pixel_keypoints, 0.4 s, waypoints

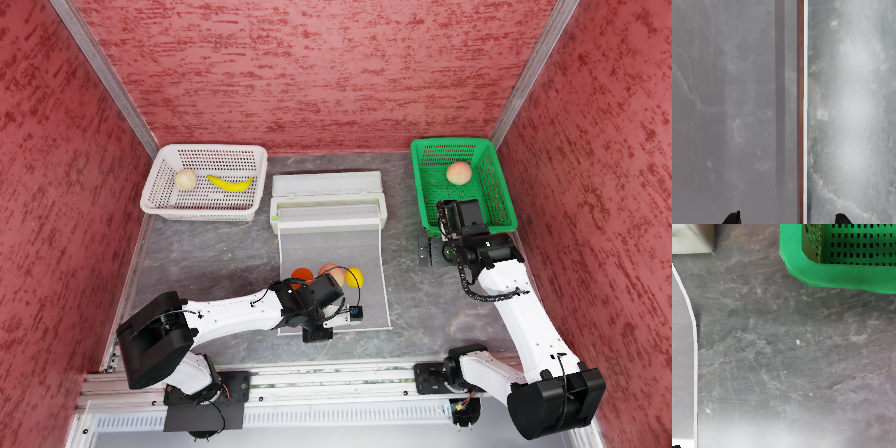R 258 66 857, -2 7 100, 100 -5 3, 90. L -19 266 898, 36 47 81, 6 85 -52, 37. Camera 948, 0 -52 -85

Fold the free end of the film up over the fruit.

R623541500581542500628538500 L475641519494673519493645514
